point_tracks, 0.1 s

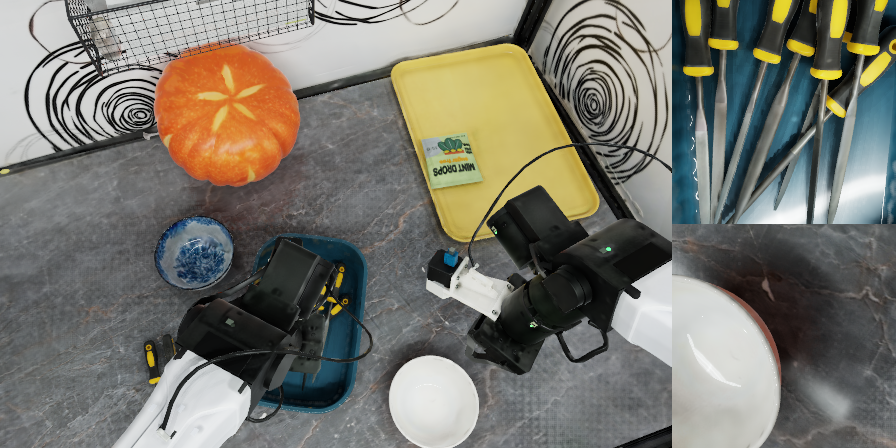R 179 149 629, -28 50 82, 58 -59 57, 25. L -62 143 649, 5 17 98, 99 9 -6, 14. Camera 754, 0 -43 -90
0: (539.7, 308.5, 0.531)
1: (472.7, 357.6, 0.616)
2: (488.0, 331.2, 0.641)
10: (271.6, 341.1, 0.531)
11: (301.1, 336.9, 0.648)
12: (274.6, 334.1, 0.650)

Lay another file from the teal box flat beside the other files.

0: (539.8, 308.5, 0.531)
1: (472.5, 358.0, 0.615)
2: (488.2, 330.9, 0.642)
10: (288.0, 334.0, 0.535)
11: (314.4, 330.8, 0.652)
12: (287.3, 326.6, 0.654)
